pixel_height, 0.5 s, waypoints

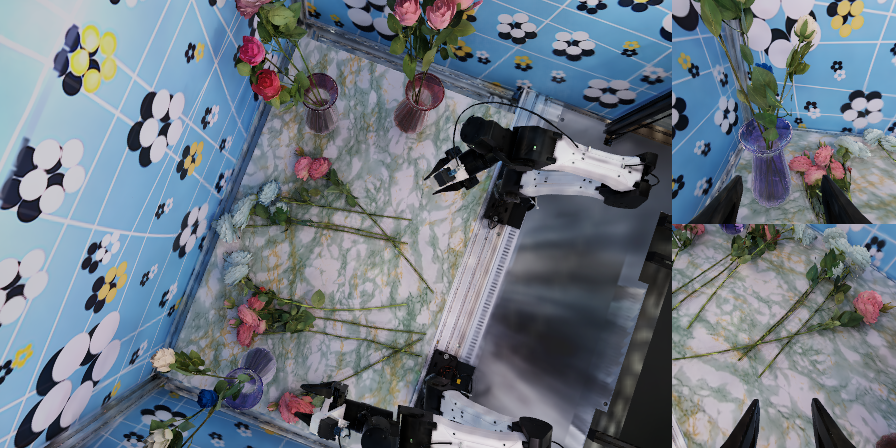R 236 977 159, -66 65 -37, -49 -1 87, 36. L -72 913 -332, -96 16 21, 21 0 98, 56. Camera 1210, 0 100 6, 100 0 0

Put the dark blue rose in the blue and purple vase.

R434184234500500500501 L320395283497506490501
